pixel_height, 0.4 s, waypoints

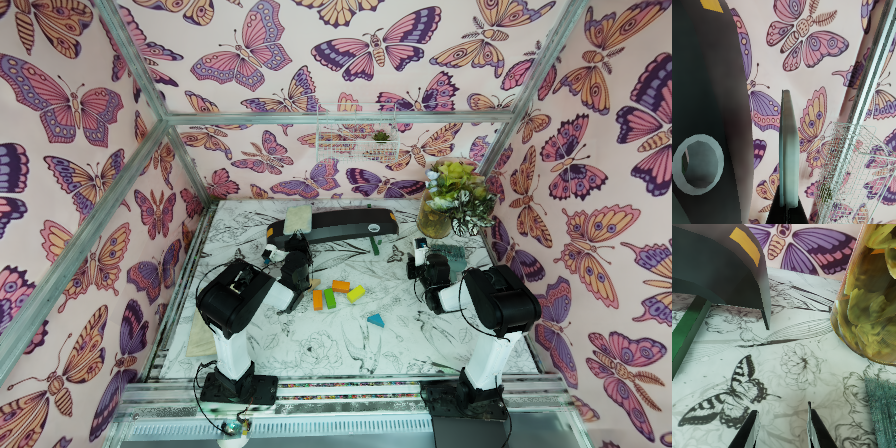R 285 838 544, -10 39 92, 98 -13 16, 33. L -120 724 557, -11 -1 99, -15 -99 -3, 3. Camera 898, 1 77 63, 100 -1 0

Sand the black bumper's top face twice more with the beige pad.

R402243035505497494499 L315231165495498511497
